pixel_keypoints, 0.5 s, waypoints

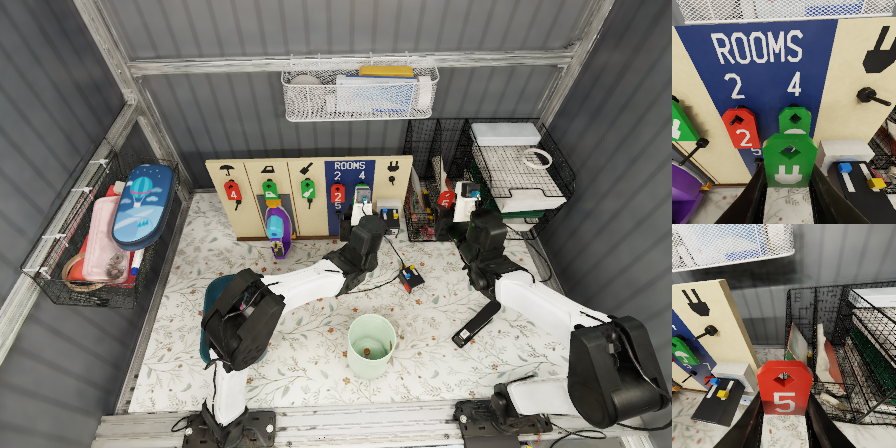R 272 -44 855, -17 -63 76, 98 -6 18, 35. L 60 -40 880, -2 -67 75, 100 0 3, 35. Camera 900, -2 -61 -79

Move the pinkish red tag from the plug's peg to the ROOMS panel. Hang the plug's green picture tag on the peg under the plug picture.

R632527498604482502611481496 L566517485563468486554468487
